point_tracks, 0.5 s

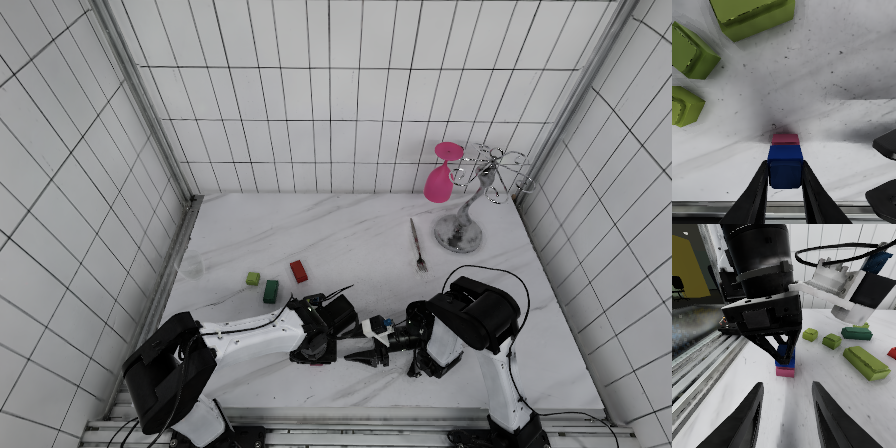R 30 294 843, -99 15 1, -11 -75 65, 50. L -49 312 843, 0 51 86, 100 0 0, 31. Camera 893, 0 -64 -76
0: (398.0, 338.8, 0.842)
1: (350.6, 361.0, 0.820)
2: (346.7, 332.3, 0.866)
10: (312.6, 342.4, 0.740)
11: (326.0, 353.6, 0.843)
12: (305.0, 353.5, 0.844)

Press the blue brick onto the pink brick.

0: (398.0, 338.8, 0.842)
1: (350.5, 360.8, 0.820)
2: (346.7, 332.4, 0.865)
10: (312.4, 345.1, 0.751)
11: (319.4, 355.8, 0.854)
12: (311.1, 355.8, 0.854)
